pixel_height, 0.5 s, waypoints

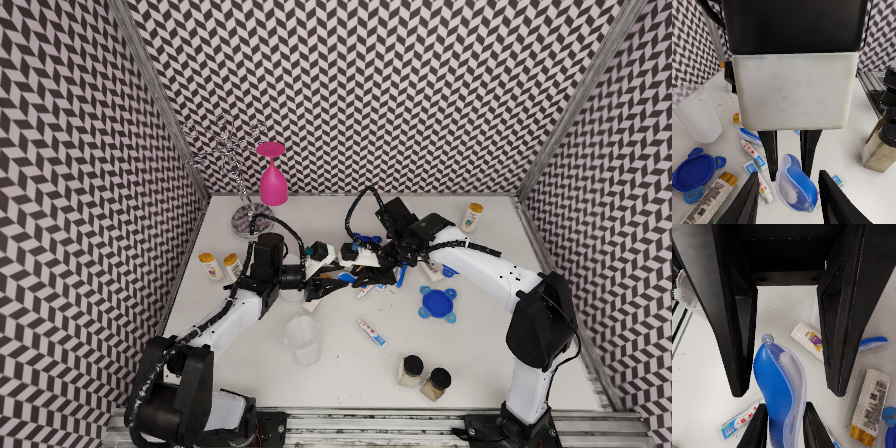R 37 710 405, -69 71 -12, -17 1 99, 22. L 2 685 401, 96 23 16, 17 -1 -99, 44. Camera 887, -1 78 63, 100 2 0

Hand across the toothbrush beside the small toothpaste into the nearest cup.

R356279177500501500490 L341275203500500500472
